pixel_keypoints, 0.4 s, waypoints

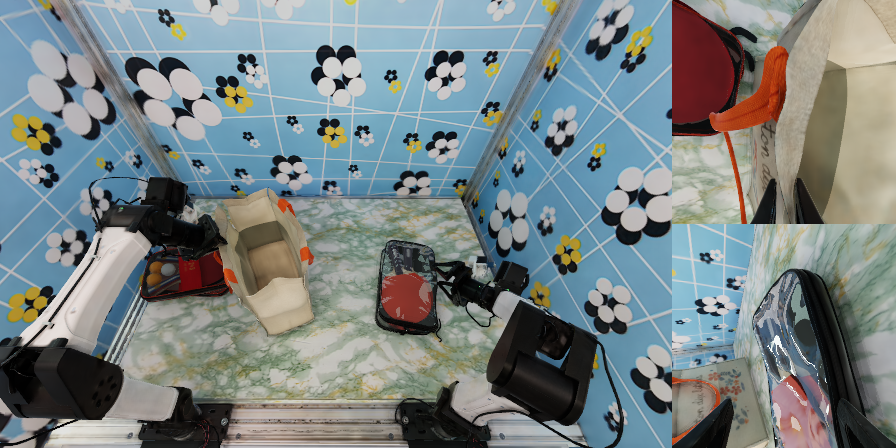R 306 152 797, -54 -23 81, 39 78 49, 75. L -298 50 699, 28 23 93, 78 -62 -9, 13. Camera 798, 0 -64 -77

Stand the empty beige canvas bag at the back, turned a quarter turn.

R652599467605562476614593469 L348515500389524501382533500
